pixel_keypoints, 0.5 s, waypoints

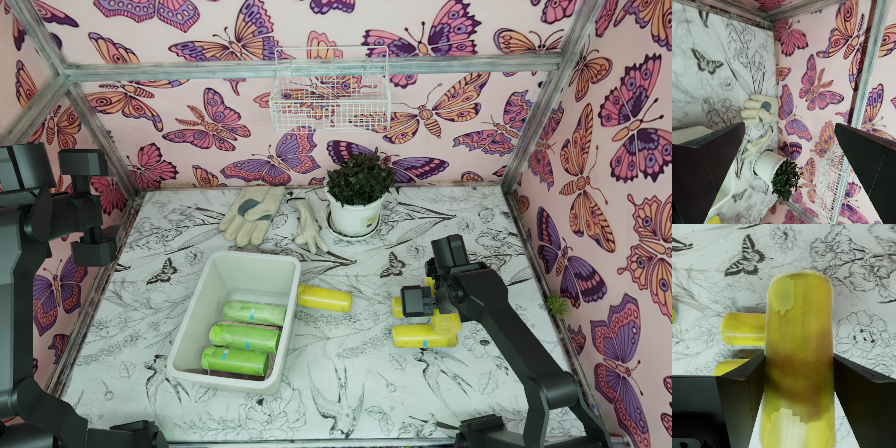R 229 170 851, 7 27 96, 100 -7 -5, 46. L -393 -40 696, 1 -21 98, 1 -98 -21, 86. Camera 883, -1 -63 -77

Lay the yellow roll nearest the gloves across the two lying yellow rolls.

R614621530589628526617625526 L234485500276422500283510500
